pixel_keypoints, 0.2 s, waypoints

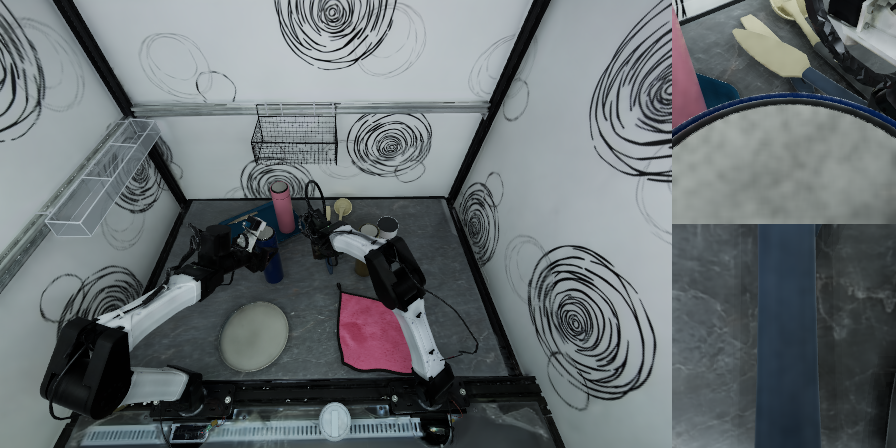R -33 98 1012, -6 26 97, 98 -17 10, 21. L -208 66 849, 52 -23 82, 81 44 -39, 64. Camera 881, 0 -65 -76

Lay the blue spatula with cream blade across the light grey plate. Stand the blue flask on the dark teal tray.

R490540452484548458489546458 L395530509431513517420504496
